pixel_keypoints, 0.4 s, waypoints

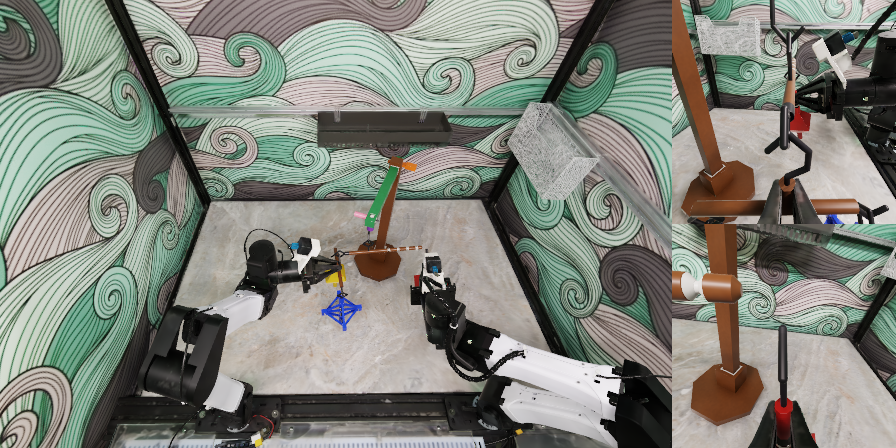R 231 111 777, 6 -66 75, 98 -8 -16, 10. L 1 106 766, 99 -9 10, 14 75 -65, 10. Camera 876, 1 -65 -76

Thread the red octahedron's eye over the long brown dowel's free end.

R596618479584554473592554476 L453570500501567504500557495
